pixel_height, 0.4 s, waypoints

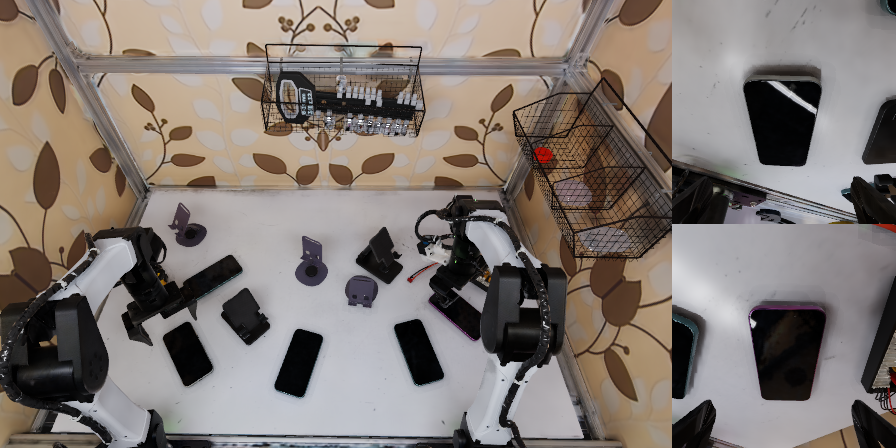R 279 799 459, 8 99 -9, 74 0 68, 93. L -360 796 363, 14 97 -21, 81 1 59, 92. Camera 883, 0 77 63, 100 0 0

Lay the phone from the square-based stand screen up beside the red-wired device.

done
